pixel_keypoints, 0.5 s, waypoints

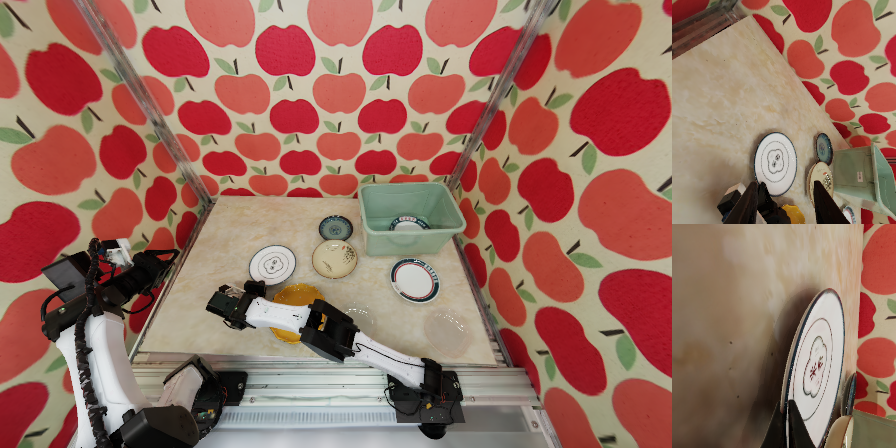R -269 216 820, 0 -28 96, 18 -94 -28, 5. L -440 91 607, 14 -35 93, 60 -72 -36, 40. Camera 793, 0 -63 -77

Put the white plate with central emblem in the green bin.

R414616483426588485427584489 L293590500342538498333563503
